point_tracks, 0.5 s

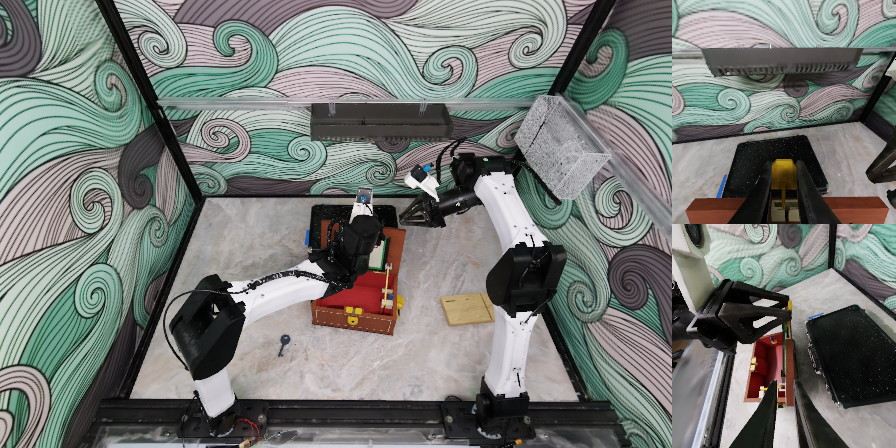R 171 -13 800, -88 34 34, 15 -48 87, 19. L 70 -34 801, 16 -64 75, 99 13 -10, 25. Camera 871, 0 -65 -76
0: (452.4, 201.1, 0.759)
1: (404.7, 222.4, 0.783)
2: (404.1, 215.2, 0.816)
10: (358.6, 242.9, 0.710)
11: (372.8, 211.4, 0.798)
12: (354.9, 209.2, 0.803)

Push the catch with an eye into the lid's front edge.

0: (452.4, 201.1, 0.759)
1: (404.7, 222.4, 0.782)
2: (404.1, 215.2, 0.817)
10: (360.6, 250.5, 0.717)
11: (369.5, 216.0, 0.803)
12: (361.5, 215.1, 0.805)
